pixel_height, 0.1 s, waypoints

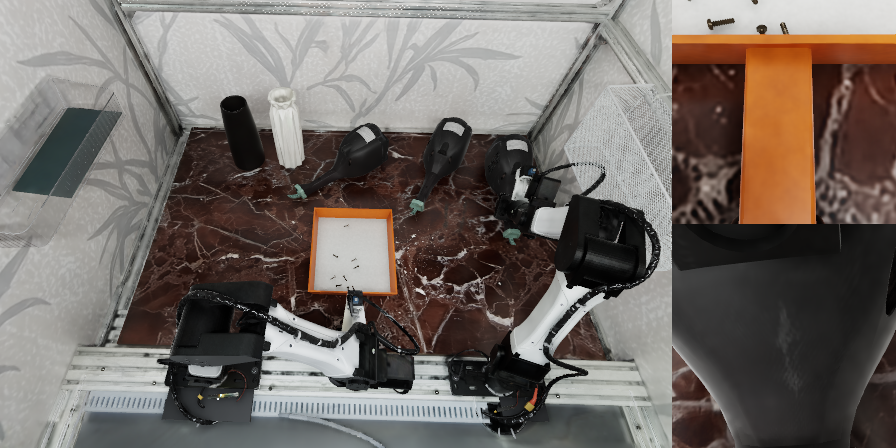R 482 814 569, 13 70 71, 98 3 -21, 44. L 40 809 219, 1 79 62, 100 0 -2, 28. Camera 832, 0 85 53, 100 0 0

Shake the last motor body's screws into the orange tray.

R509202033499499500539 L353329037499500500539
